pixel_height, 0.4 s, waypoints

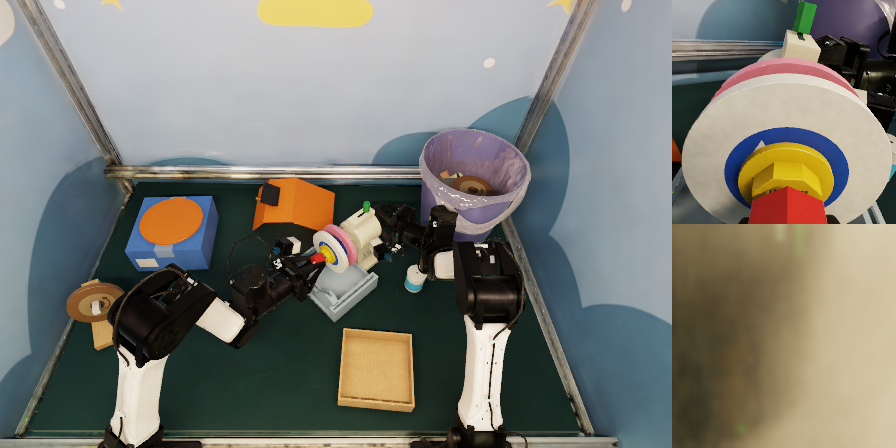R 128 772 677, -76 13 63, -9 -99 9, 50. L -35 770 528, 73 6 68, 67 -24 -70, 32. Camera 882, 1 76 64, 100 -2 0

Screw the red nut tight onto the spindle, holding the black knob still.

R377217110500498500459 L317262110561505557468
